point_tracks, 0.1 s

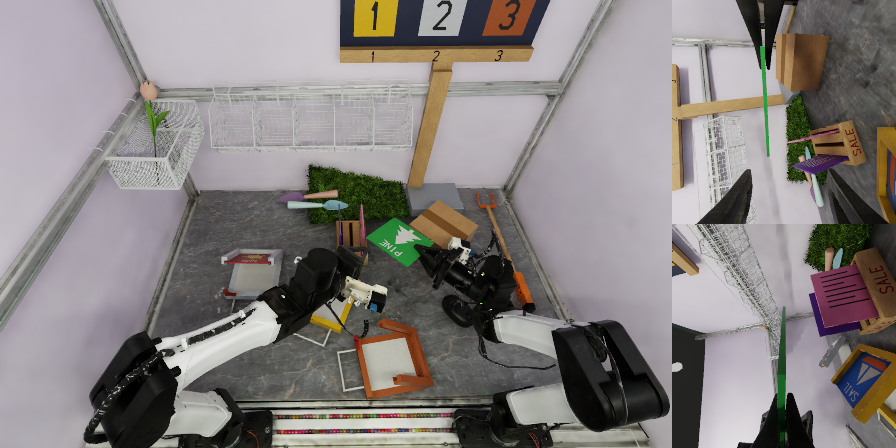R 202 62 815, -73 -52 44, -15 75 65, 3. L 54 87 774, 60 -31 73, -24 81 54, 59. Camera 877, 0 -63 -77
0: (463.0, 278.8, 0.762)
1: (420.4, 246.1, 0.808)
2: (417.4, 252.8, 0.823)
10: (327.0, 284.5, 0.686)
11: (354.8, 273.8, 0.796)
12: (364.1, 248.4, 0.753)

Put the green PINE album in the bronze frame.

0: (459.6, 275.3, 0.762)
1: (418.1, 241.9, 0.809)
2: (415.4, 247.7, 0.822)
10: (332.3, 280.0, 0.686)
11: (362.7, 267.8, 0.790)
12: (371.6, 242.9, 0.742)
